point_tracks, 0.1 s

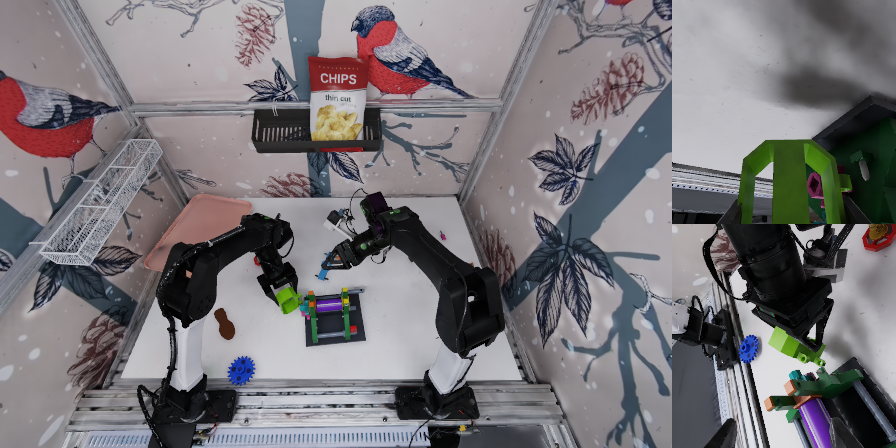R -16 103 774, -82 46 34, 32 -13 94, 47. L -148 217 864, 27 88 39, 85 -41 34, 52. Camera 881, -1 -64 -77
0: (368.9, 242.8, 0.734)
1: (325.7, 266.2, 0.743)
2: (334.2, 259.8, 0.806)
10: (271.4, 263.8, 0.817)
11: (296.8, 291.6, 0.876)
12: (274.6, 303.7, 0.851)

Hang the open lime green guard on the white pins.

0: (368.9, 242.9, 0.734)
1: (325.7, 266.3, 0.743)
2: (334.2, 259.9, 0.806)
10: (277.4, 262.2, 0.815)
11: (297.7, 293.0, 0.866)
12: (288.4, 298.5, 0.856)
